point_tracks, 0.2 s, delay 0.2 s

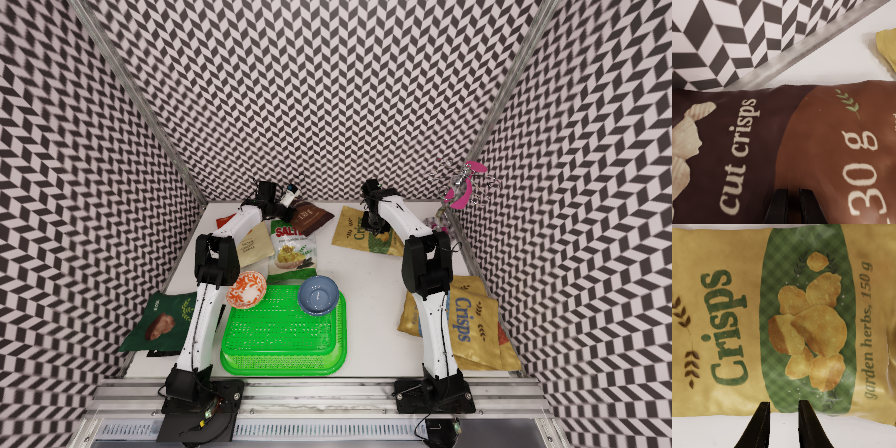R 152 24 904, 10 39 92, 96 19 -19, 18. L -173 -50 1011, 50 3 86, 77 44 -46, 6. Camera 793, -1 -64 -77
0: (377.5, 217.4, 0.794)
1: (370.7, 229.3, 0.907)
2: (380.6, 231.2, 0.900)
10: (275.6, 210.1, 0.908)
11: (298.0, 213.7, 1.005)
12: (293.8, 211.1, 1.017)

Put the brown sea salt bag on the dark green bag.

0: (377.5, 217.3, 0.794)
1: (370.6, 229.3, 0.908)
2: (380.7, 231.2, 0.900)
10: (272.9, 204.2, 0.874)
11: (295.9, 207.6, 0.973)
12: (292.3, 205.5, 0.983)
